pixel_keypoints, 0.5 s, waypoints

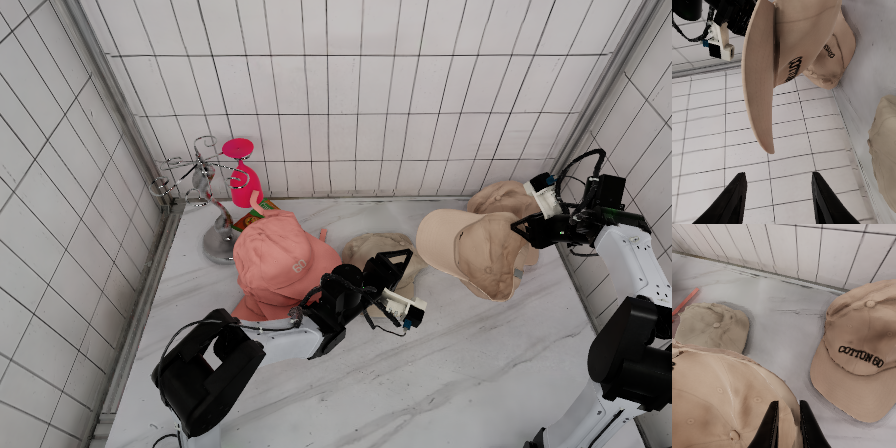R 417 5 896, -41 -4 91, 89 -25 39, 14. L 140 78 826, 74 -47 48, -14 59 80, 45. Camera 903, 0 -64 -77

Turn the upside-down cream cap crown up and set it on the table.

R731507500679505503685501497 L534591508570556502577533509
